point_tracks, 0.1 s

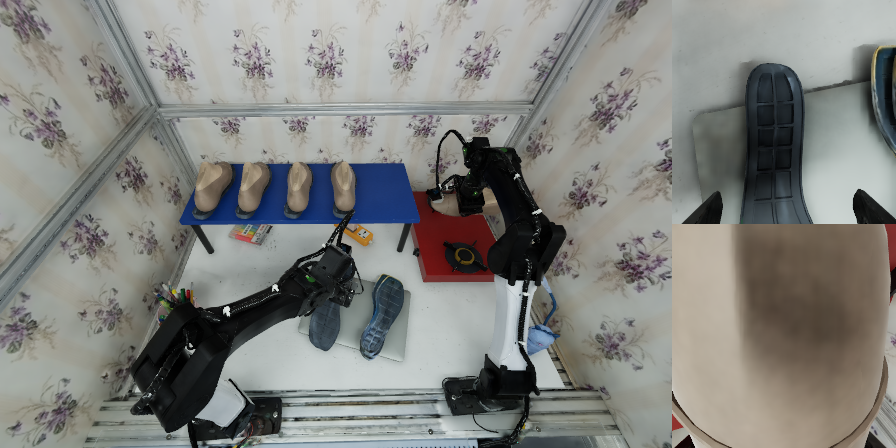R 410 -66 872, 15 38 91, 1 -92 39, 77. L 6 172 762, 26 16 95, 90 32 -30, 78. Camera 789, 1 -65 -76
0: (473.9, 184.4, 0.763)
1: (465.0, 217.2, 0.853)
2: (459.7, 190.5, 0.891)
10: (325.5, 287.2, 0.648)
11: (354.1, 291.6, 0.747)
12: (323.0, 278.0, 0.777)

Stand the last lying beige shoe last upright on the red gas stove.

0: (466.4, 196.4, 0.798)
1: (461.1, 225.5, 0.883)
2: (456.8, 211.5, 0.913)
10: (325.6, 286.3, 0.645)
11: (353.6, 289.8, 0.746)
12: (322.9, 275.4, 0.774)
